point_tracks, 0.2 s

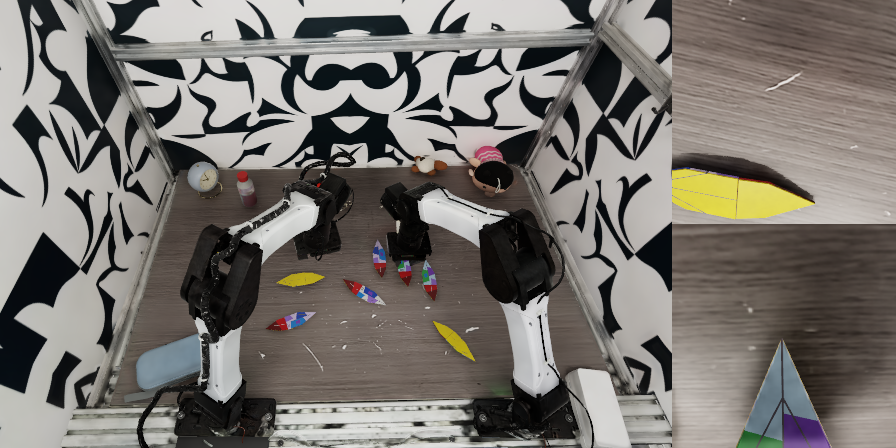R 178 98 987, 1 61 79, 100 -3 1, 32. L -48 68 931, -5 44 89, 96 -21 16, 47. Camera 882, -1 -60 -80
0: (410.9, 234.5, 0.892)
1: (394.3, 261.8, 0.987)
2: (414.3, 261.2, 0.987)
10: (316.8, 230.9, 0.824)
11: (329.8, 248.7, 0.937)
12: (303.1, 254.9, 0.926)

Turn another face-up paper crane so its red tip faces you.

0: (410.8, 238.4, 0.901)
1: (395.3, 265.1, 0.996)
2: (413.0, 264.5, 0.997)
10: (317.3, 230.9, 0.824)
11: (332.1, 250.0, 0.936)
12: (300.8, 253.6, 0.927)
